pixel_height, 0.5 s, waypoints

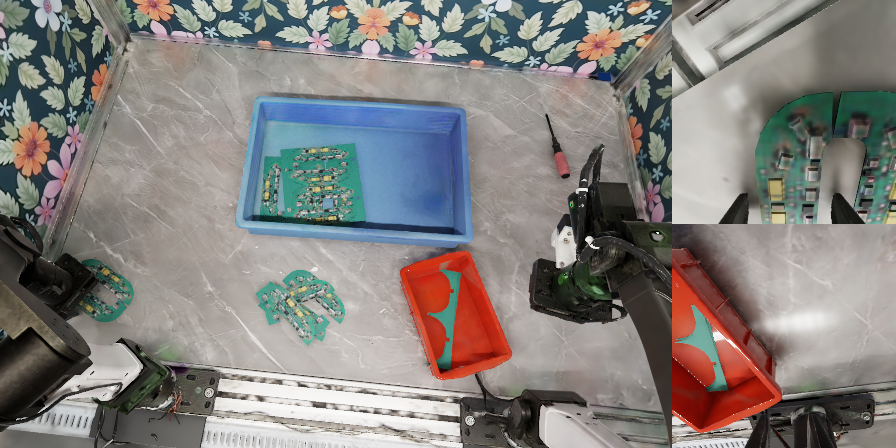R 326 670 149, -1 100 -1, 96 0 -26, 18. L -442 809 187, 0 100 0, 56 0 83, 46. Camera 824, 2 92 38, 100 -2 0

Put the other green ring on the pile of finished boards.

R544305154500500500501 L087303005499500498478
